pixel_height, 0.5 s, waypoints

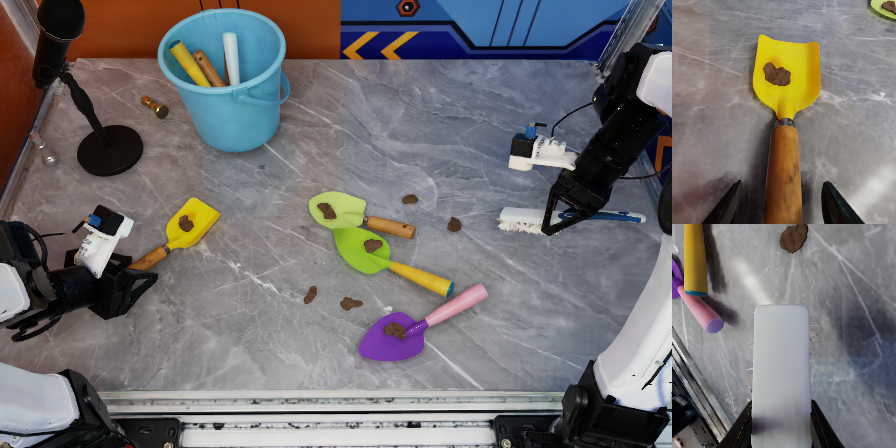R 324 630 418, -34 90 -26, 51 41 76, 32. L -307 699 368, 46 66 59, 84 -10 -54, 55. Camera 720, 0 84 55, 100 0 0

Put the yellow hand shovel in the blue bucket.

R539220095500500500468 L137271021500500500457
